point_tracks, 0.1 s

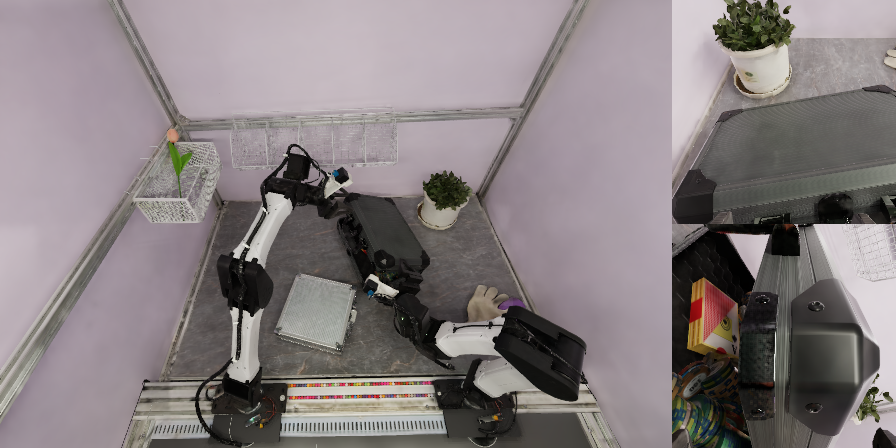R 178 147 839, -8 -67 73, 39 -70 -60, 92. L 32 -67 845, 86 13 49, 18 83 -53, 59. Camera 890, -3 -63 -78
0: (404.7, 307.7, 0.751)
1: (385.3, 282.8, 0.872)
2: (404.4, 261.0, 0.805)
10: (311.0, 195.1, 0.787)
11: (349.1, 212.5, 0.824)
12: (344.0, 192.2, 0.866)

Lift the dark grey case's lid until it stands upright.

0: (402.1, 304.7, 0.747)
1: (381.5, 279.2, 0.866)
2: (401.2, 257.5, 0.798)
10: (310.4, 199.5, 0.819)
11: (346.2, 215.6, 0.862)
12: (341.0, 197.9, 0.903)
